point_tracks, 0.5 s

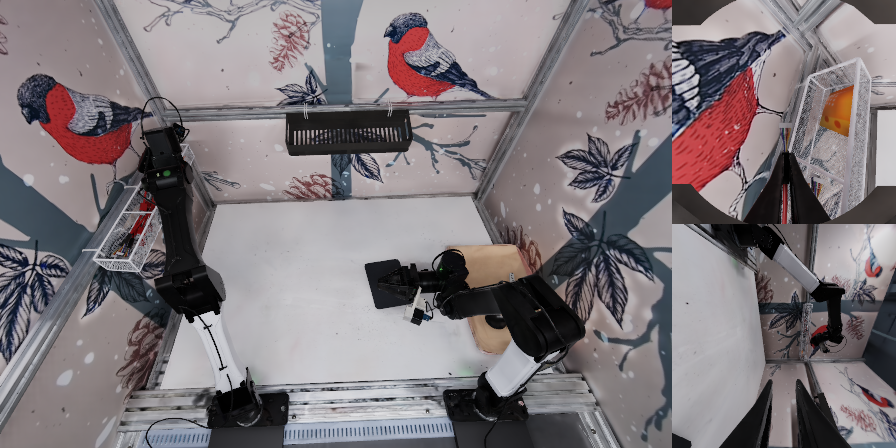R 128 164 785, -100 4 -1, -2 -65 -76, 25. L -502 -167 787, -72 -24 65, 59 26 76, 7. Camera 891, -1 -64 -77
0: (426.0, 281.9, 0.786)
1: (381.7, 287.7, 0.802)
2: (383.4, 279.6, 0.768)
10: (169.0, 168.6, 0.710)
11: (159.1, 165.6, 0.797)
12: (148.6, 161.5, 0.777)

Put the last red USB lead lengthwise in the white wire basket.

0: (426.0, 281.9, 0.786)
1: (381.7, 287.7, 0.802)
2: (383.5, 279.4, 0.767)
10: (157.7, 177.0, 0.673)
11: (155.0, 177.8, 0.771)
12: (146.5, 174.9, 0.758)
